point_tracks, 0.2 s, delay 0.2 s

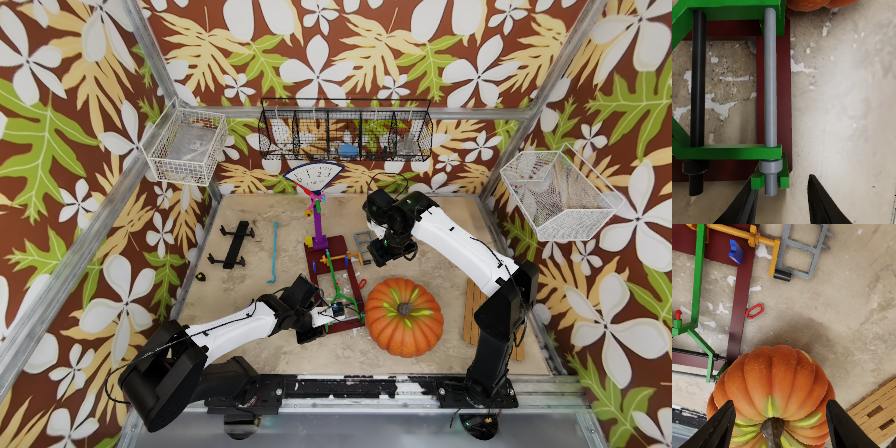R 147 96 790, 1 51 86, 90 -38 22, 65. L -44 308 826, 47 49 74, 21 75 -63, 35. Camera 881, 0 -63 -78
0: (395.5, 238.2, 0.687)
1: (374.9, 264.3, 0.781)
2: (400.8, 252.0, 0.799)
10: (298.1, 318.5, 0.738)
11: (322.8, 337.7, 0.809)
12: (319.5, 319.3, 0.844)

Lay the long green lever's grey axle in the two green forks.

0: (395.5, 238.2, 0.687)
1: (374.7, 264.4, 0.780)
2: (400.9, 251.9, 0.800)
10: (301.0, 318.0, 0.746)
11: (326.1, 335.8, 0.818)
12: (322.3, 317.3, 0.853)
